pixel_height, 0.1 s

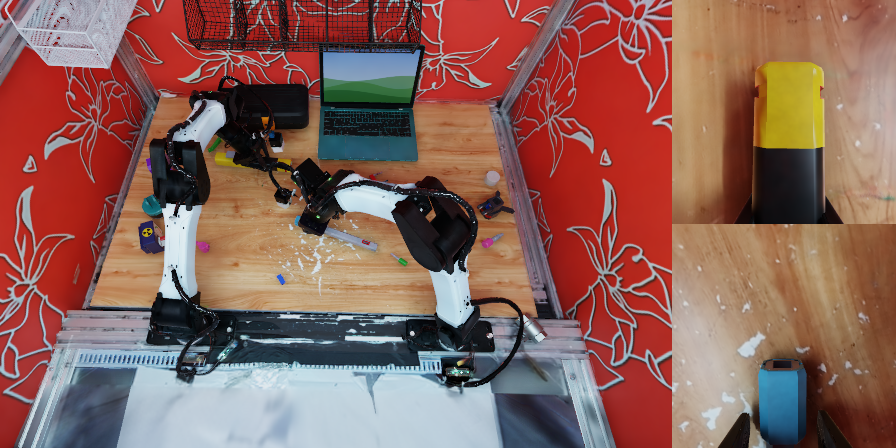R -64 848 438, -32 94 13, 36 -1 93, 41. L -202 851 637, 49 87 -6, -12 0 -99, 33. Camera 869, 1 89 46, 100 -1 0

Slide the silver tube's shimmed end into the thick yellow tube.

R310224017500500500499 L265164018500500500488
